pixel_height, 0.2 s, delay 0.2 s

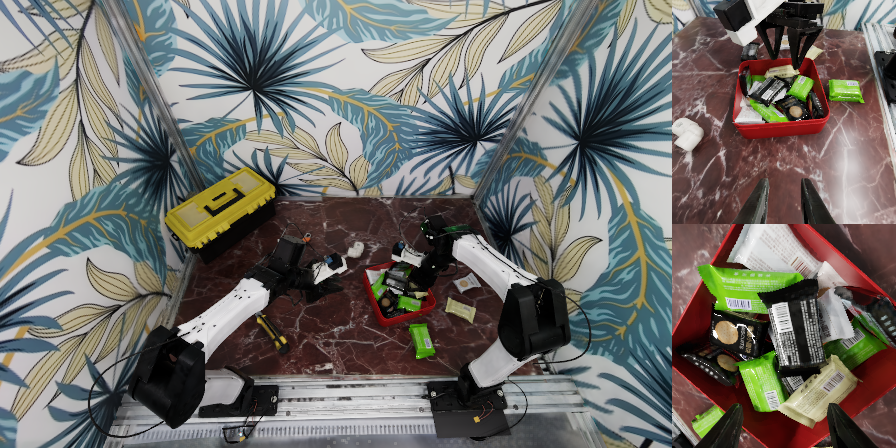R 255 791 407, -28 96 -1, 53 17 83, 59. L 19 722 361, 83 55 14, 18 -2 -98, 22. Camera 895, 2 78 62, 100 -2 0

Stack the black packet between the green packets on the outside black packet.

R408277099511492493501 L338284173500500500501
